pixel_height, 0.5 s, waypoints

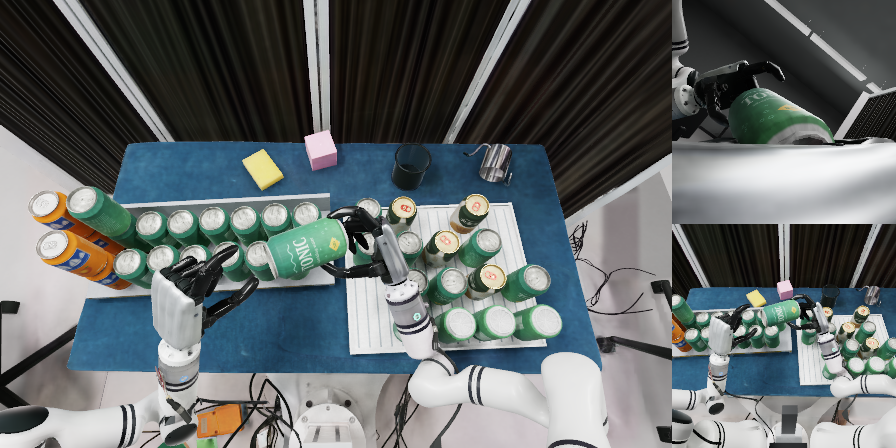R -8 523 185, -91 -40 -11, 16 -59 79, 69, tips -27 82 134, -36 138 143, -42 84 99, -60 84 95, -65 80 62. L -131 494 132, 88 3 47, -8 -97 22, 90, tips 19 74 139, 30 152 143, 34 83 89, 46 79 72, 62 74 65. Camera 861, 0 93 38, 100 0 0

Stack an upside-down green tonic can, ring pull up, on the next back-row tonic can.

R323241346500500504453t500499500i500500500 L260266365501501499506t500501500i500499500
